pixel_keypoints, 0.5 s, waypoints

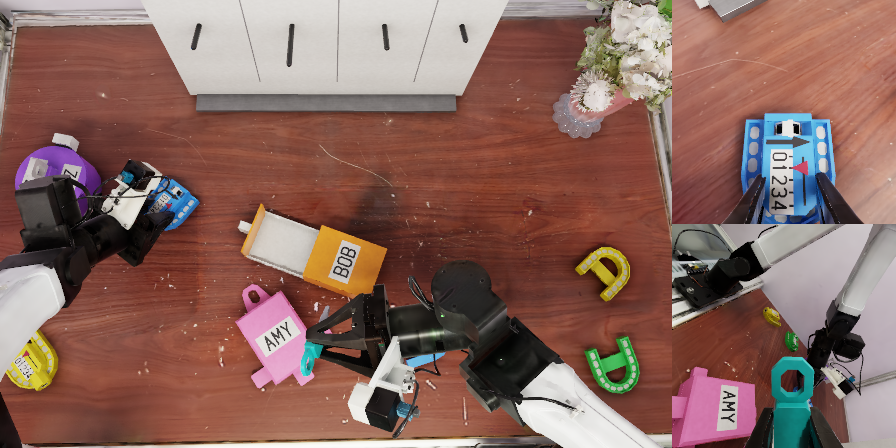R -20 141 647, -97 17 16, -23 -78 -59, 21. L -281 -20 858, 42 -35 84, 80 58 -16, 34. Camera 859, 1 -24 -97

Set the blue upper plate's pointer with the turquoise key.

R584658498486685489481668508 L262526505340505502306464506
